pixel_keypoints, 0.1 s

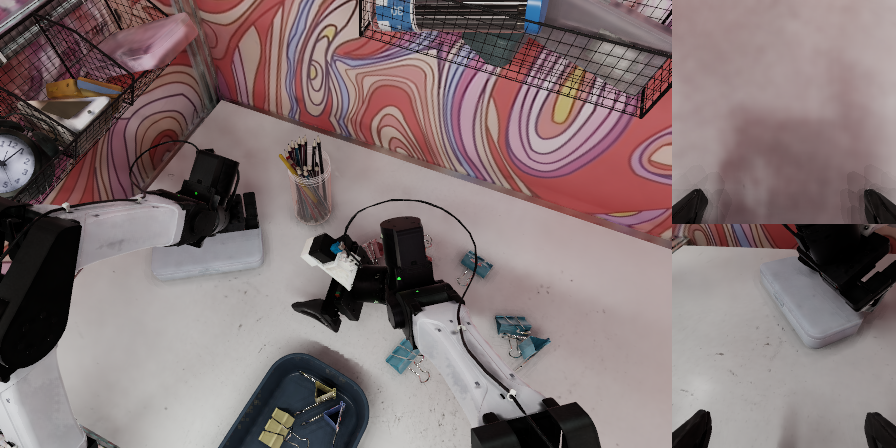R -40 91 705, -86 0 50, 30 -81 51, 93. L -221 -20 833, -9 -6 99, 99 -13 8, 93. Camera 722, 0 -53 -85

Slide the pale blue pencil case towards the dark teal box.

R522596546448641534468549539 L374512477424511475362509487
